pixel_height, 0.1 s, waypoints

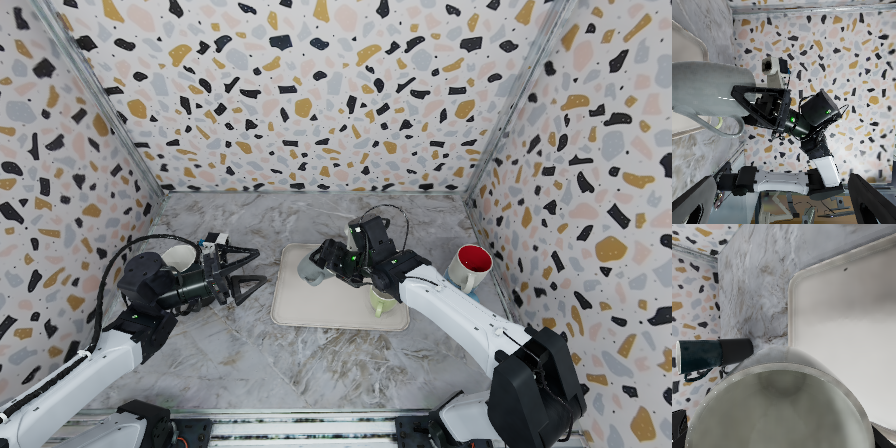R -13 612 385, -63 66 41, 71 70 -4, 80. L -152 523 318, 93 1 36, 0 -100 2, 94. Camera 792, 1 77 64, 100 -2 0

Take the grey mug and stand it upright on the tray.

R334274140493498455459 L256268267499500500501
